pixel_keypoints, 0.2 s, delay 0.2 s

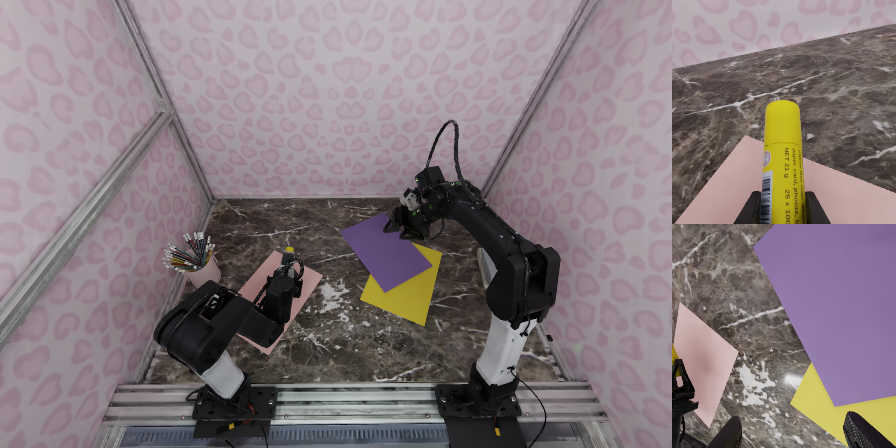R 179 26 847, -50 40 77, 86 33 38, 56. L -155 141 885, -4 -52 86, 98 14 13, 25. Camera 847, 1 -65 -76

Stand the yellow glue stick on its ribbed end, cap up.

R555483547519509519535523516 L483600512497558494490554501
